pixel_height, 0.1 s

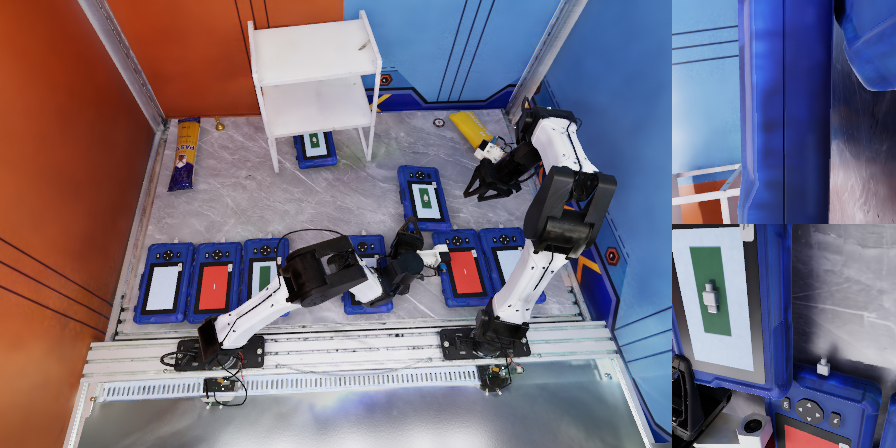R 347 773 527, -45 89 -6, 89 45 0, 41. L 198 858 492, 27 7 96, -13 99 -4, 27. Camera 912, 0 87 50, 100 0 0

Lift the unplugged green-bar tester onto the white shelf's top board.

R475195138500500500499 L413219082506498488473
